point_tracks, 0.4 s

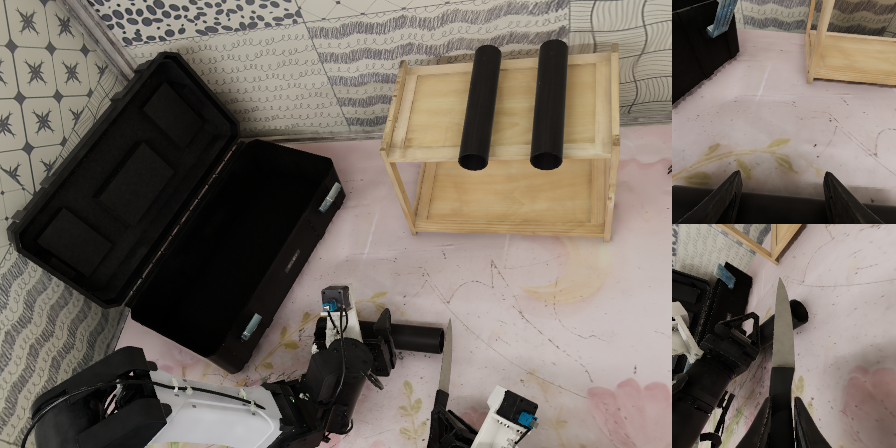R 140 252 781, -17 -46 87, 81 44 39, 19. L 46 143 917, 29 -54 79, 92 -6 -39, 61. Camera 866, -30 -53 -79
0: (479.8, 499.2, 0.676)
1: (433.5, 414.6, 0.773)
2: (455.6, 424.0, 0.788)
10: (343.8, 377.2, 0.822)
11: (391.9, 318.3, 0.901)
12: (341.8, 318.3, 0.932)

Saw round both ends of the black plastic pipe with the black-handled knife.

0: (464.3, 481.3, 0.683)
1: (409.3, 396.3, 0.763)
2: (414.0, 402.9, 0.777)
10: (342.6, 387.7, 0.832)
11: (392.6, 335.4, 0.916)
12: (343.2, 332.7, 0.946)
